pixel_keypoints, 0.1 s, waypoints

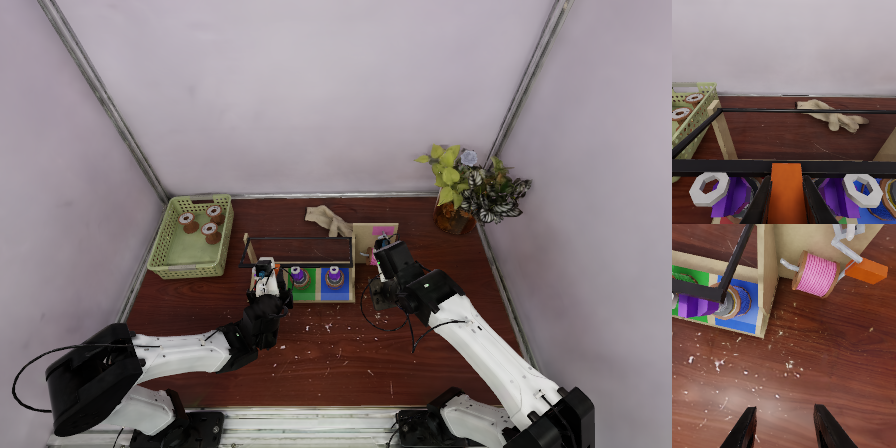R 115 157 782, -13 16 98, 97 -18 16, 40. L -155 126 835, 0 -64 77, 100 -2 -3, 20. Camera 900, -1 -63 -77

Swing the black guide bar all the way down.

R564601500536601499559594500 L432638504447580506434579505
